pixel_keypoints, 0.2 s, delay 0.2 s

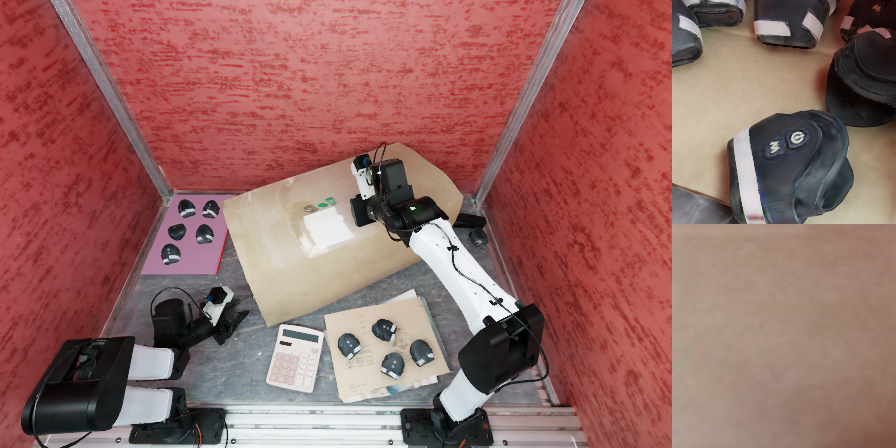R 57 -51 801, -34 -16 93, 91 -31 28, 0. L -256 226 877, 66 -27 70, 71 54 -45, 35. Camera 878, 1 -64 -77

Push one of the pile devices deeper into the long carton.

R545480510519477510527473510 L373664519419647522405625526
